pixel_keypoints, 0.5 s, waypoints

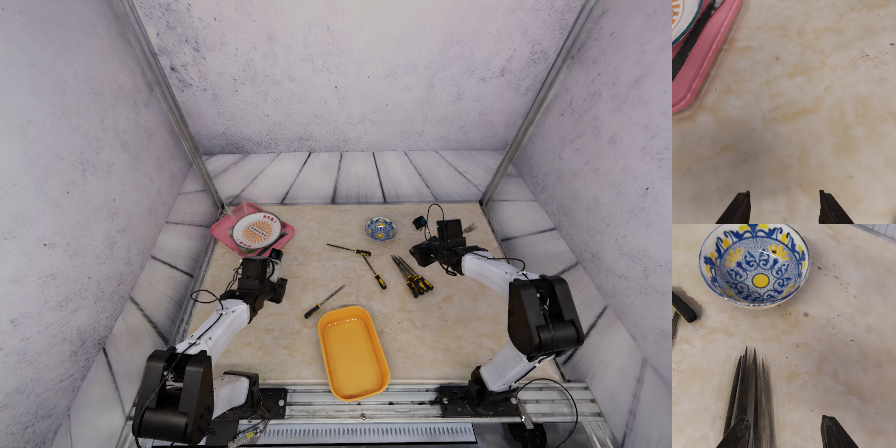R 278 85 957, -26 0 96, 89 -39 24, 38. L -186 186 896, 16 2 99, 96 24 -16, 39. Camera 888, -1 -66 -75

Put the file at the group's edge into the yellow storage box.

R564512536545541515550525525 L452602459472627436462611454
